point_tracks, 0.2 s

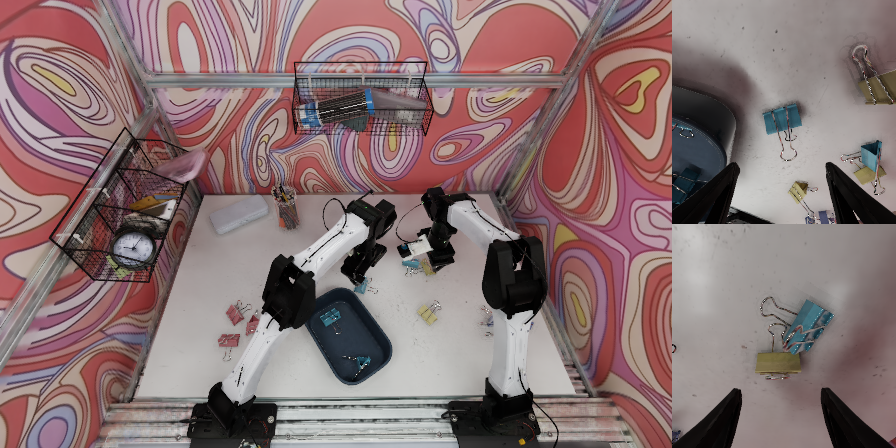R 290 102 980, 2 61 79, -22 -77 60, 71. L 79 137 914, 6 65 76, 60 -63 49, 77. Camera 884, 0 -64 -77
0: (440.2, 234.4, 0.885)
1: (437.2, 270.0, 0.953)
2: (425.2, 245.2, 1.007)
10: (364.2, 247.1, 0.822)
11: (373.2, 260.2, 0.938)
12: (354.1, 284.5, 0.890)

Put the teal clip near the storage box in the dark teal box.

0: (440.4, 236.4, 0.893)
1: (436.8, 272.7, 0.957)
2: (424.7, 248.2, 1.014)
10: (365.5, 250.4, 0.837)
11: (371.5, 262.7, 0.955)
12: (353.9, 286.7, 0.904)
